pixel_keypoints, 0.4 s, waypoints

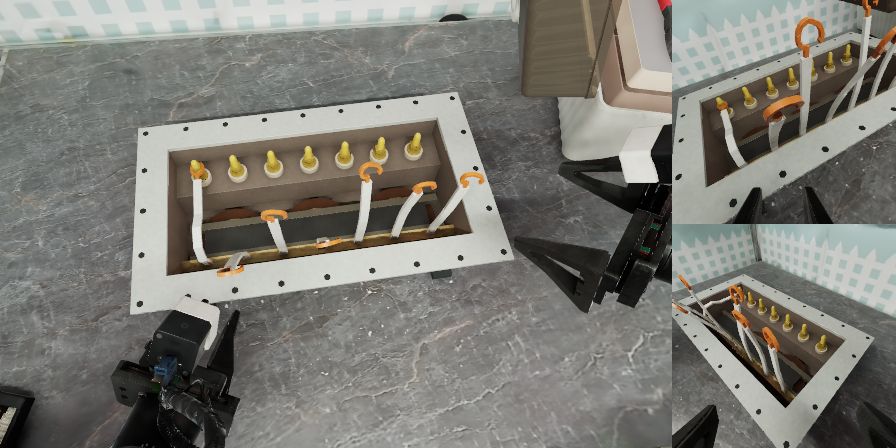R 201 -15 403, -76 -36 55, 60 -72 36, 93. L -117 93 424, 21 -69 69, 94 34 5, 28. Camera 565, 1 -42 -91

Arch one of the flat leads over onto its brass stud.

L370795550420603519367597512
